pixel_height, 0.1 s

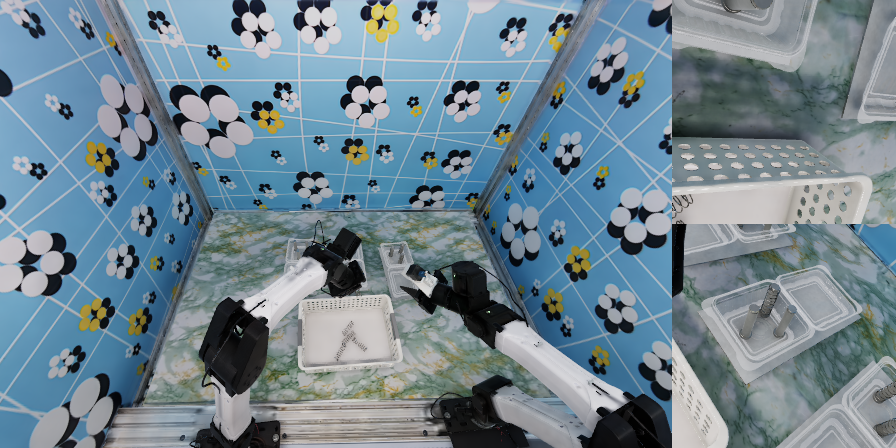R 209 698 396, -61 50 61, 53 -30 79, 34. L 64 737 404, 41 89 20, 85 -45 29, 15. Camera 878, 1 75 66, 100 -1 0

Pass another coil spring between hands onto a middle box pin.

R408283180500500500501 L355283153477490485485
